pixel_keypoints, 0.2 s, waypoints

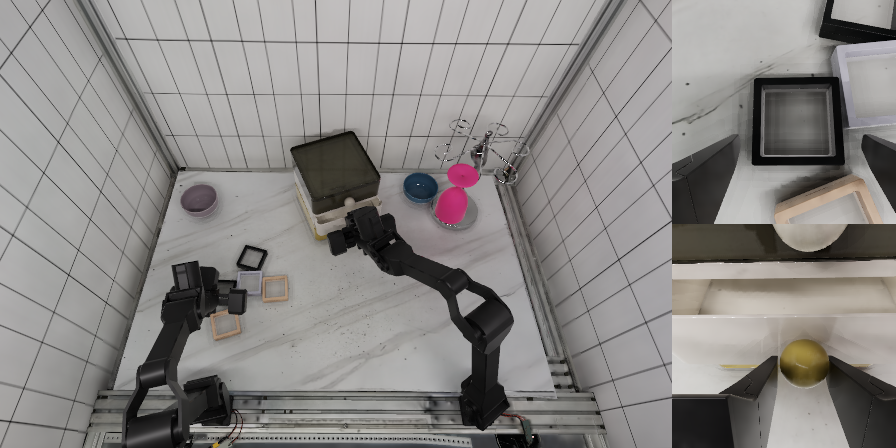R 48 7 1050, -31 -31 90, 93 -30 21, 27. L -317 192 996, 0 3 100, 100 5 -1, 78. Camera 992, 0 -54 -84

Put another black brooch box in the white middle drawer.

R539546482516524485529519483 L371624522404613520366610519
